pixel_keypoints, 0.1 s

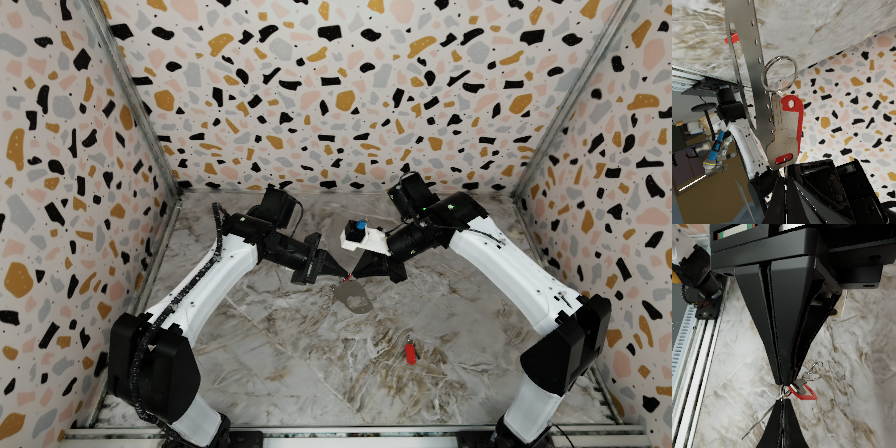R 47 99 729, -72 52 45, -6 -70 71, 2. L 11 100 732, 86 38 33, 27 -91 32, 2. Camera 875, 2 -64 -77

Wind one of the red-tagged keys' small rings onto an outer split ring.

R572527500526574507525565501 L444549504496575513494586515
